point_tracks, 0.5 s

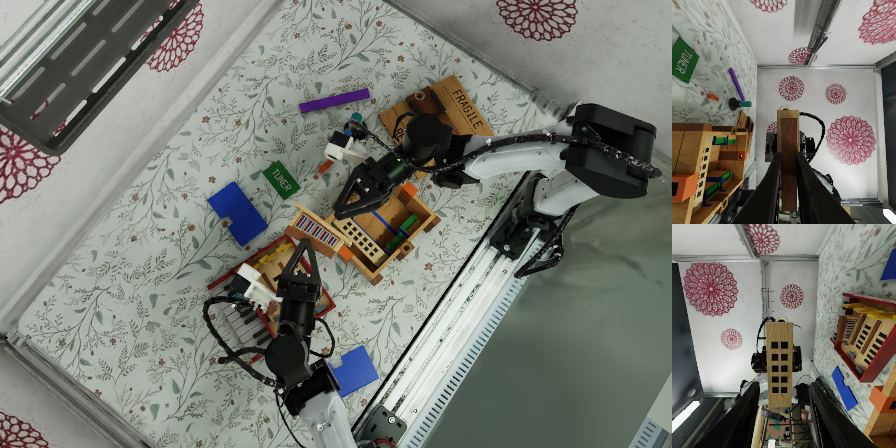R 10 -25 777, -78 62 -10, 2 19 98, 50. L -51 41 760, 12 -97 19, -1 -19 -98, 16. Camera 985, 0 -19 -98
0: (395.2, 167.5, 0.790)
1: (341.7, 204.8, 0.743)
2: (342.0, 213.8, 0.811)
10: (296.3, 320.3, 0.737)
11: (305.3, 246.6, 0.742)
12: (306.8, 249.6, 0.777)

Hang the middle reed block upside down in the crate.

0: (395.6, 167.0, 0.786)
1: (342.1, 204.3, 0.738)
2: (341.8, 213.2, 0.807)
10: (296.3, 320.4, 0.736)
11: (305.6, 247.3, 0.750)
12: (306.5, 249.0, 0.769)
